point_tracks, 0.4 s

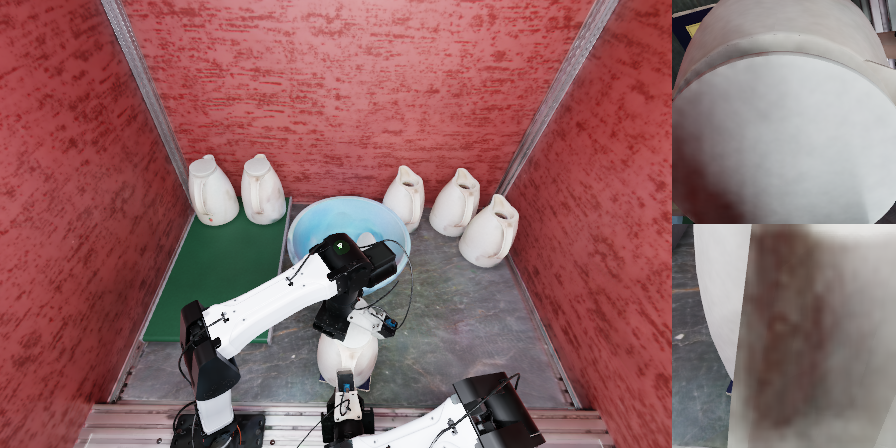R 17 371 683, -6 -25 97, 100 -8 4, 23. L 2 212 676, -7 63 78, -39 70 -60, 58. Camera 867, 3 -67 -74
0: (349.0, 443.4, 0.567)
1: (333.7, 393.5, 0.682)
2: (353.3, 391.5, 0.684)
10: (341.2, 297.2, 0.582)
11: (329.5, 338.2, 0.652)
12: (343.4, 306.0, 0.699)

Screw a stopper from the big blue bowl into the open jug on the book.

0: (348.3, 442.9, 0.567)
1: (338.0, 392.8, 0.682)
2: (347.1, 392.0, 0.683)
10: (346.0, 295.5, 0.572)
11: (336.9, 346.9, 0.629)
12: (352.6, 299.6, 0.697)
